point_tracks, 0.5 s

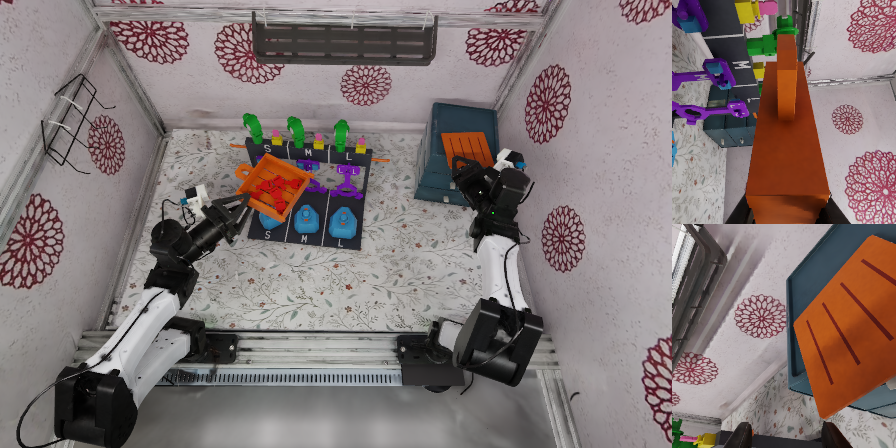R 308 -144 877, -20 -71 68, 57 47 67, 41. L -206 -49 812, 69 -65 33, 4 -41 -91, 36. Camera 972, 2 -48 -88
0: (483.9, 197.9, 0.796)
1: (456.1, 158.6, 0.857)
2: (464.4, 173.0, 0.897)
10: (203.6, 237.2, 0.772)
11: (243.7, 196.9, 0.786)
12: (248.3, 208.3, 0.837)

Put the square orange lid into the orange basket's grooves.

0: (482.9, 214.2, 0.811)
1: (470.6, 165.5, 0.845)
2: (467.1, 178.6, 0.892)
10: (203.5, 237.2, 0.772)
11: (245.2, 200.7, 0.803)
12: (246.9, 204.8, 0.821)
